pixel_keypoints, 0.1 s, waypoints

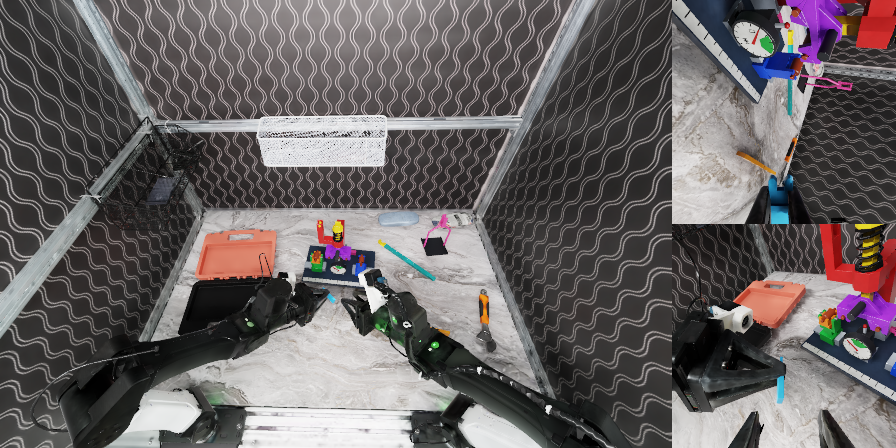R 39 190 726, -67 -26 69, 74 -28 61, 38. L -33 195 786, 70 -14 69, 29 -83 -47, 13. Camera 870, -3 -66 -75

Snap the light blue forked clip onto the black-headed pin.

R552649497506619495519605490 L450622483488589475488597470
